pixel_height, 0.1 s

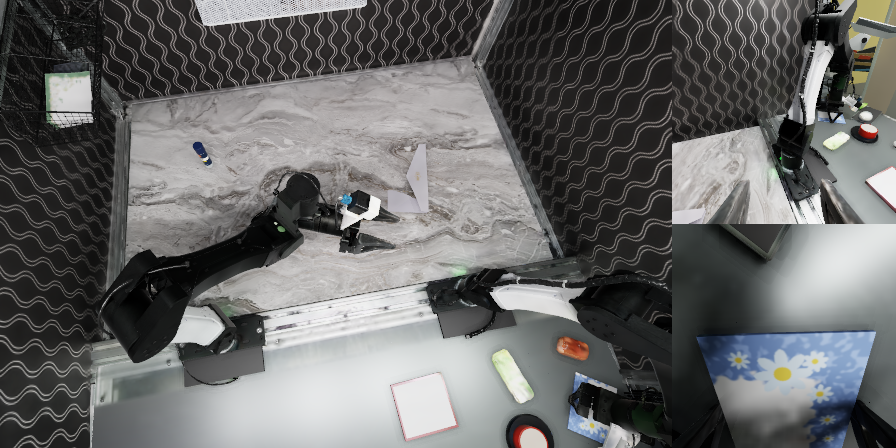R 571 876 -88, 2 100 0, -92 2 39, 92. L 103 636 239, 98 7 -19, -19 -1 -98, 51. Camera 889, 0 93 37, 100 0 0

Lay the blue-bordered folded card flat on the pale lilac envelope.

R595409005501499502499 L390232254500500500499
